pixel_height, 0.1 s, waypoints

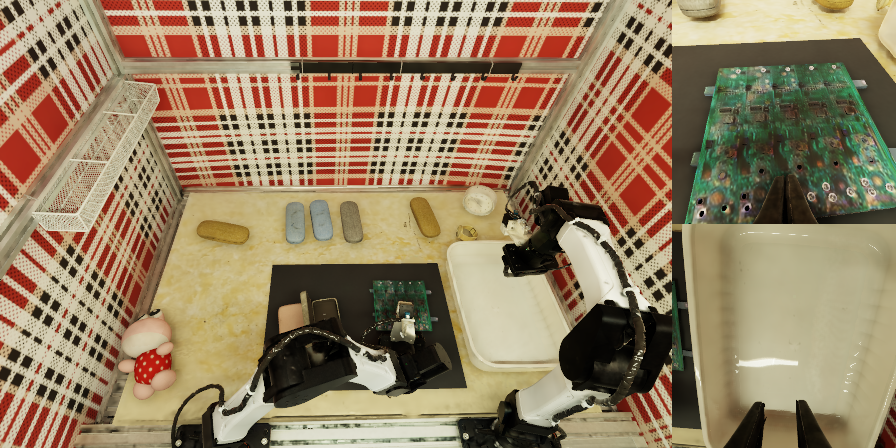R 430 720 452, -2 99 16, 99 0 12, 19. L 177 872 382, 12 48 87, 99 -3 -12, 3. Camera 895, 1 77 64, 100 -1 0

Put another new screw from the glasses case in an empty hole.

R512271175500500499501 L400325022500500500505
